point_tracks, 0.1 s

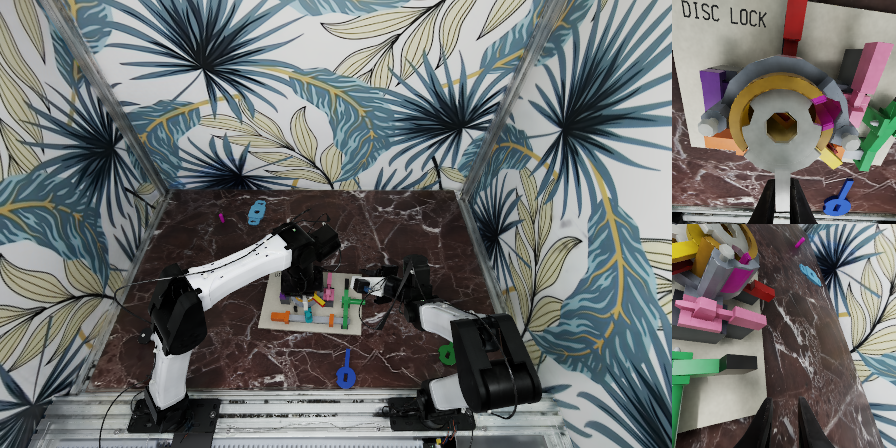R 77 145 898, -70 -19 69, 18 -98 -9, 20. L -83 188 838, -1 62 79, 100 -5 6, 10. Camera 890, 1 -62 -79
0: (398.8, 289.2, 0.815)
1: (362.0, 281.9, 0.899)
2: (364.6, 268.4, 0.896)
10: (301.1, 272.3, 0.744)
11: (310.2, 294.6, 0.839)
12: (298.8, 295.4, 0.837)

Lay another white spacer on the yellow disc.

0: (398.8, 289.2, 0.815)
1: (362.0, 282.0, 0.899)
2: (364.6, 268.3, 0.896)
10: (303.3, 276.5, 0.745)
11: (310.3, 295.5, 0.845)
12: (302.8, 296.1, 0.844)
